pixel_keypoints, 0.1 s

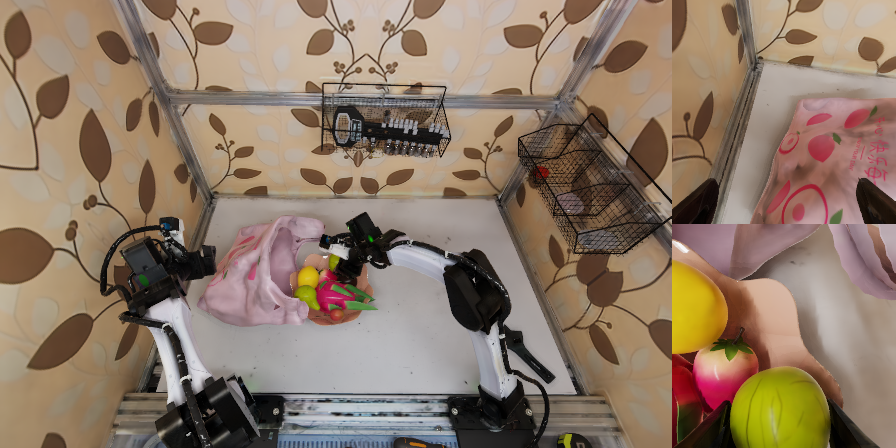R 10 119 993, -53 30 79, 27 -82 50, 65. L -353 71 793, -5 -30 95, 99 -11 1, 93. Camera 917, 1 -63 -77

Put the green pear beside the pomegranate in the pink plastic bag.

R525543502499573505506541499 L337576500381539500335547500
